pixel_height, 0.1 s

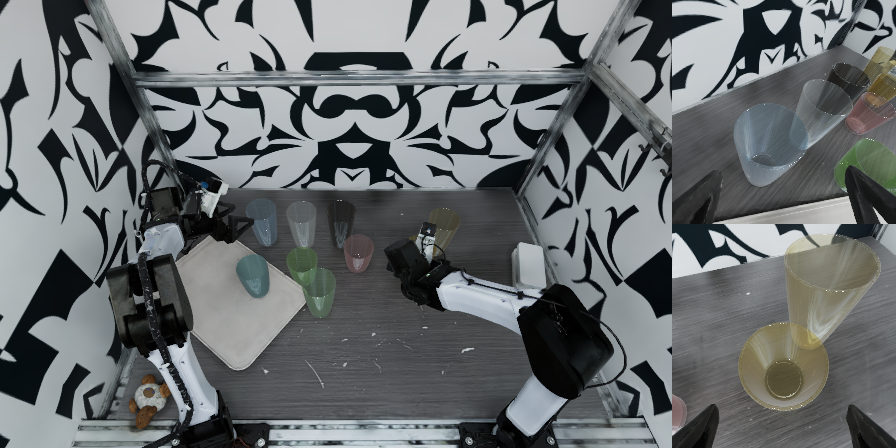R 219 782 518, 26 58 77, 95 -1 -32, 90. L -250 721 612, 72 37 58, 68 -22 -70, 90. Camera 894, 0 78 63, 100 0 0

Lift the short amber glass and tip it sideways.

R419257114501501501500 L243212212480492469501
